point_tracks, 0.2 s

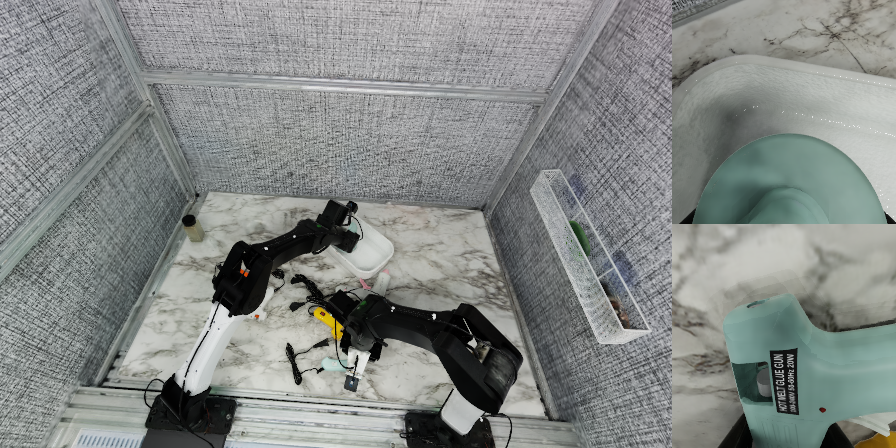R 65 347 835, -1 64 77, -95 -24 19, 36. L 36 40 1039, 39 6 92, 81 45 -37, 73. Camera 879, 2 -65 -76
0: (363.3, 335.7, 0.743)
1: (369.7, 354.9, 0.830)
2: (349.9, 348.4, 0.840)
10: (332.5, 234.9, 0.929)
11: (358.1, 242.4, 1.022)
12: (335.4, 229.6, 1.057)

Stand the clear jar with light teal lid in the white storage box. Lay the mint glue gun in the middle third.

0: (362.9, 336.3, 0.740)
1: (363.1, 354.0, 0.829)
2: (355.9, 351.7, 0.833)
10: (332.2, 234.1, 0.931)
11: (352.9, 238.4, 1.032)
12: (340.1, 231.1, 1.051)
